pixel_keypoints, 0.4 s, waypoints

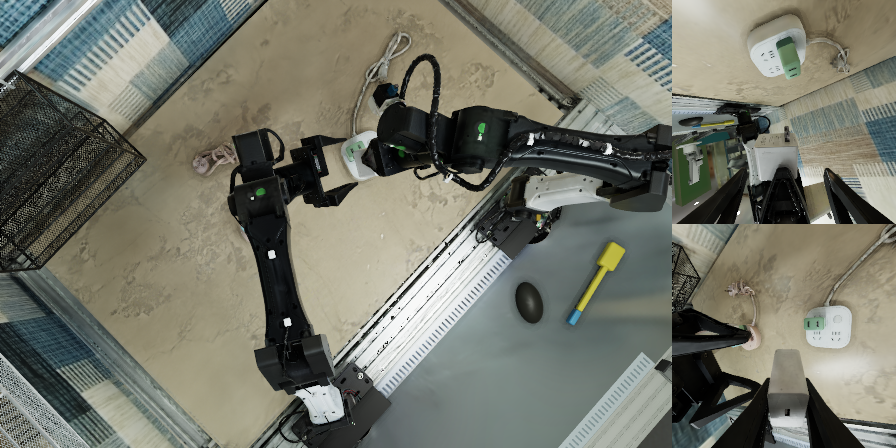R 72 -125 816, -51 -2 86, 82 -30 48, 31. L 17 -113 815, 80 -33 50, -26 -94 -21, 77. Camera 1011, 0 -8 -100

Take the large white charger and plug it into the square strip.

R566355539542380564551374538 L432490472476420492478495521
